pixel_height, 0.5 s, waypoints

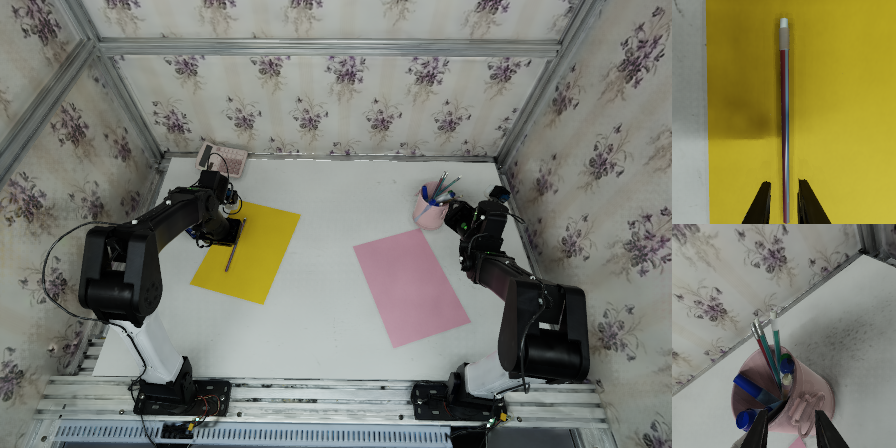R 319 727 553, 2 39 92, 79 56 -26, 30. L -284 817 504, 4 98 21, 99 -1 -15, 15. Camera 868, 0 82 57, 100 -1 0

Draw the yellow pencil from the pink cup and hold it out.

R458198141505500501499 L229237066504500500501
